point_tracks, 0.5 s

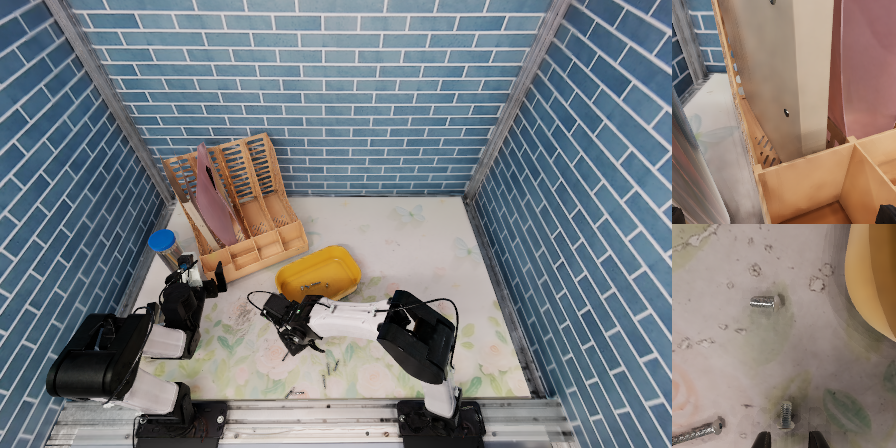R -97 310 868, -15 46 87, 78 -49 39, 21. L -382 124 908, -13 -62 77, 99 -8 11, 93. Camera 901, 1 -63 -77
0: (303.2, 330.1, 0.763)
1: (294.2, 342.5, 0.860)
2: (306.6, 333.0, 0.876)
10: (192.9, 301.6, 0.816)
11: (222.3, 265.6, 0.914)
12: (181.1, 269.3, 0.902)

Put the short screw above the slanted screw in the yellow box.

0: (303.0, 332.6, 0.782)
1: (294.2, 344.7, 0.878)
2: (306.5, 335.1, 0.895)
